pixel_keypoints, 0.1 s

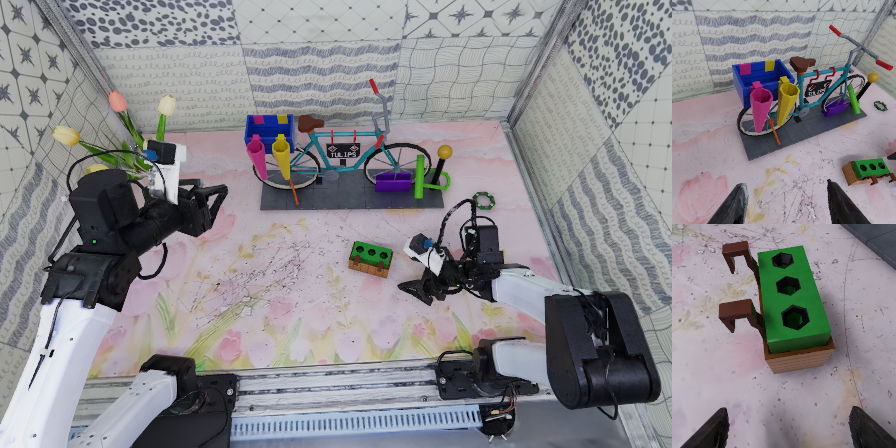R 168 110 875, -73 6 68, 43 -74 52, 74. L -221 -61 666, 44 -50 75, 90 26 -35, 49. Camera 858, -1 -51 -86

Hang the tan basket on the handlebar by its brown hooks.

R624570520565591497575533496 L320499500390456499358441502
